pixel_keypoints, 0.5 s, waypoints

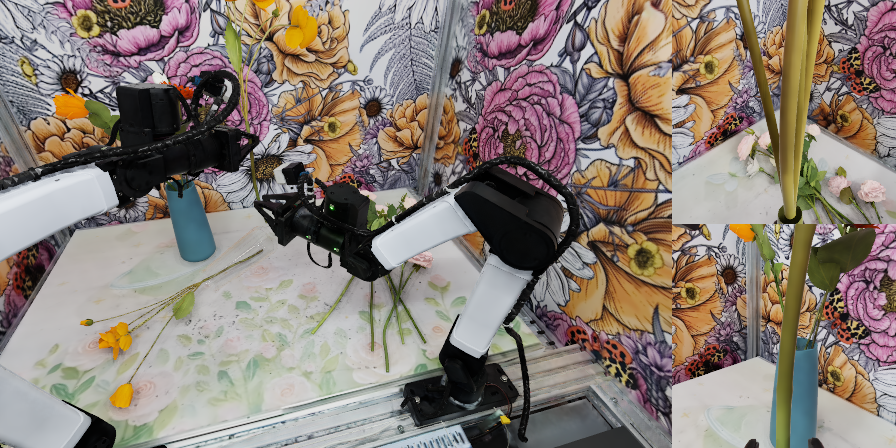R -142 -42 688, -85 -39 34, 52 -51 69, 23. L -154 -151 636, 59 -32 75, 81 25 -53, 4. Camera 633, 0 -82 -57

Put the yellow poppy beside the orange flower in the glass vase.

R509524464451493482463481477 L365375559418353558411352550
